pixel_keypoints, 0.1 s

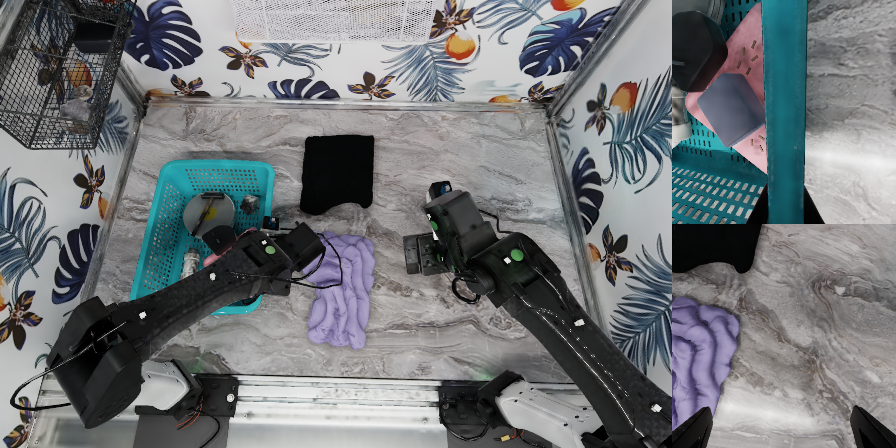R 180 40 722, -7 -7 100, 99 -15 6, 91. L -159 111 814, -29 15 94, 95 15 27, 13. Camera 871, -1 -41 -91

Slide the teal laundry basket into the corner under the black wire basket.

R622547500567539500627525500 L426554514425557510415556515
